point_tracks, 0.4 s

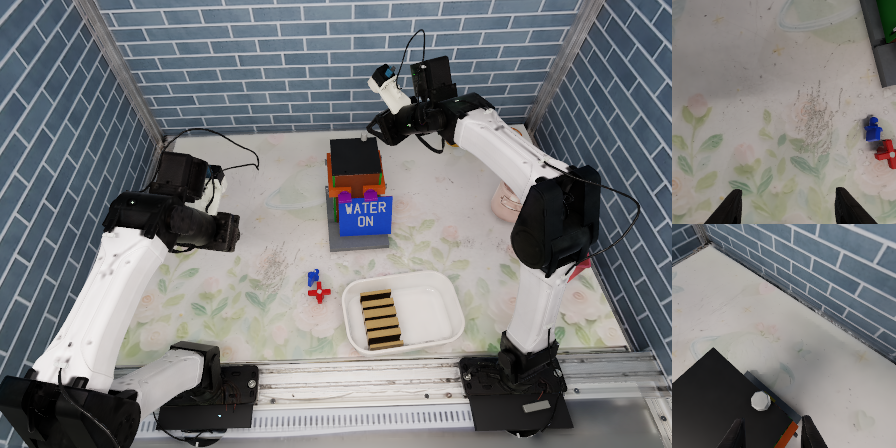R 93 -223 860, -56 -11 82, 72 -56 41, 33. L -226 19 749, 10 13 99, 99 11 -11, 60. Camera 836, -2 -57 -82
0: (416.4, 118.7, 0.761)
1: (369.3, 130.4, 0.849)
2: (385.3, 119.5, 0.871)
10: (191.9, 226.5, 0.630)
11: (240.3, 236.2, 0.744)
12: (201.2, 231.7, 0.753)

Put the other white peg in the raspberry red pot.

0: (408.6, 118.4, 0.772)
1: (361.0, 130.6, 0.855)
2: (375.8, 118.4, 0.878)
10: (191.9, 226.5, 0.630)
11: (240.3, 236.3, 0.744)
12: (201.2, 231.7, 0.753)
